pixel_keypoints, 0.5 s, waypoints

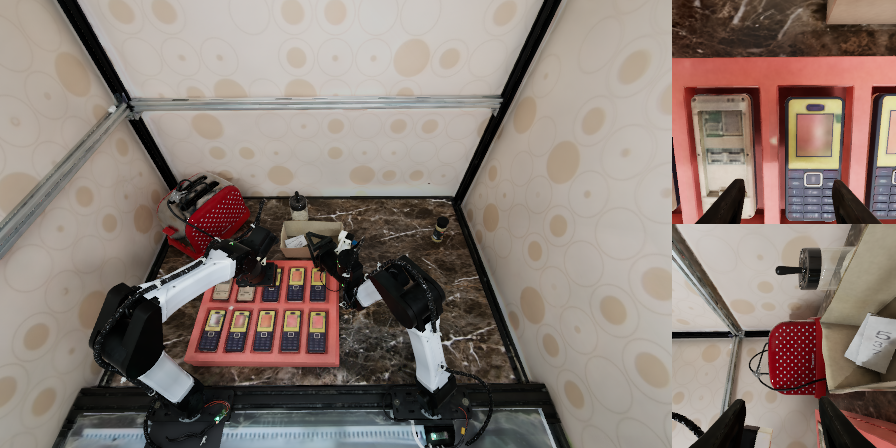R -79 54 927, -65 -59 48, -1 64 76, 56. L -223 170 890, -1 39 92, 100 1 0, 61. Camera 885, 0 -64 -77

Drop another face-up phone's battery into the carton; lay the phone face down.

R500562500475513496476537504 L425571507446584507423584507
